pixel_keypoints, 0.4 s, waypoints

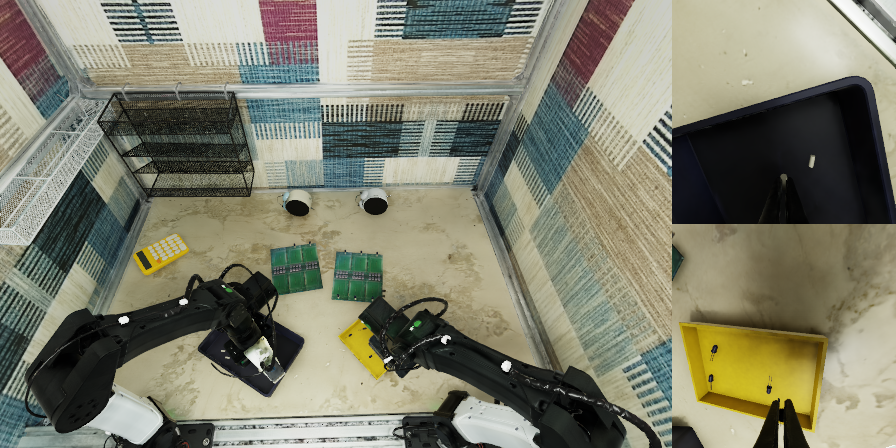R 120 297 825, -6 40 91, 66 70 -26, 4. L -171 312 831, 23 73 65, -73 57 -38, 3. Camera 884, -1 -63 -77

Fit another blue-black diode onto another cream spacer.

R561681479536662484543668494 L403636494431684481436676478
